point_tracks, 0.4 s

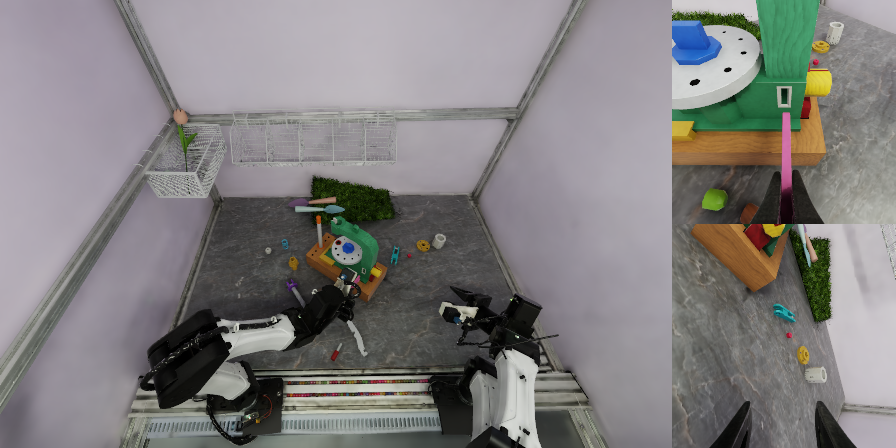R 339 212 803, -47 -33 82, 24 -94 -25, 42. L 41 202 833, 51 -24 82, 81 45 -38, 6. Camera 888, 0 -63 -78
0: (490.1, 322.3, 0.705)
1: (448.5, 305.8, 0.811)
2: (455.7, 287.2, 0.796)
10: (328.2, 310.3, 0.734)
11: (352.9, 293.0, 0.828)
12: (345.9, 288.4, 0.838)

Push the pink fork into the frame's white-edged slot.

0: (490.1, 322.3, 0.705)
1: (448.4, 305.9, 0.811)
2: (455.7, 287.1, 0.796)
10: (331.1, 305.5, 0.745)
11: (354.5, 288.8, 0.840)
12: (349.1, 285.2, 0.848)
